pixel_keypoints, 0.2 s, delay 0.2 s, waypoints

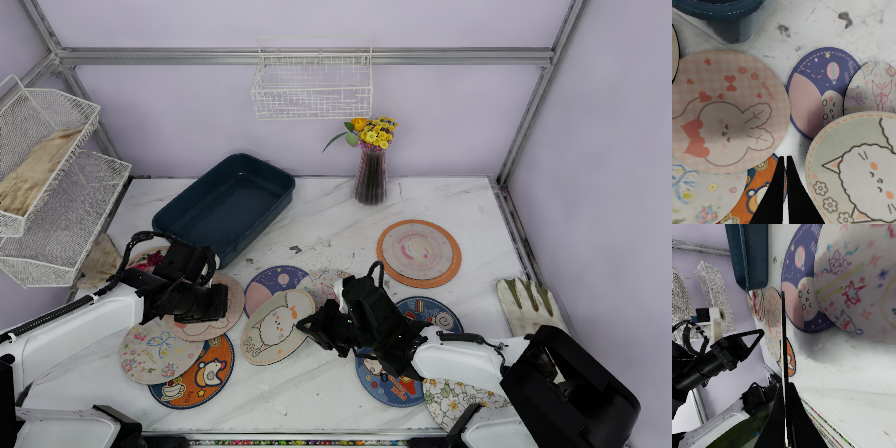R -64 199 765, -81 8 58, 46 70 54, 2. L -241 179 825, 25 32 91, 97 -15 -21, 0. Camera 824, 0 -64 -76

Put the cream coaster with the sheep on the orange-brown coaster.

R519652489464641485468648482 L353604486393611489385611490
